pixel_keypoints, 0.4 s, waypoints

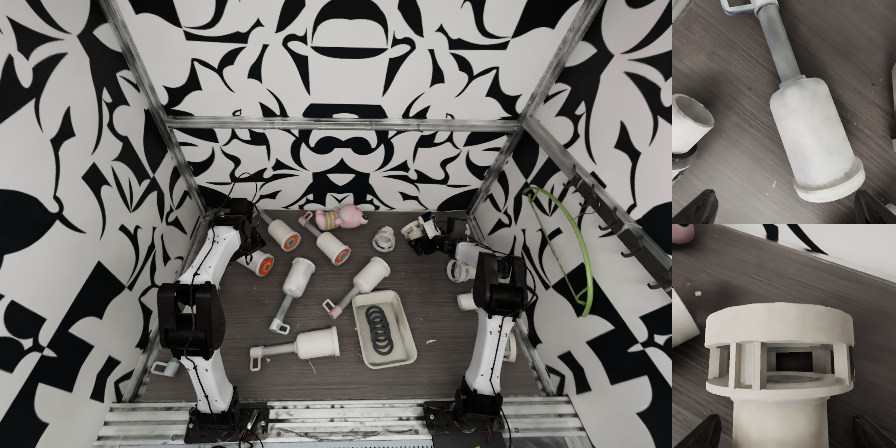R 327 61 1107, -39 -8 92, 88 -34 34, 80. L -301 92 910, -25 35 90, 79 -47 40, 82. Camera 900, 4 -65 -76

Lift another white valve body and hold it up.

R605531500572532498594517502 L417515547425526537403552528
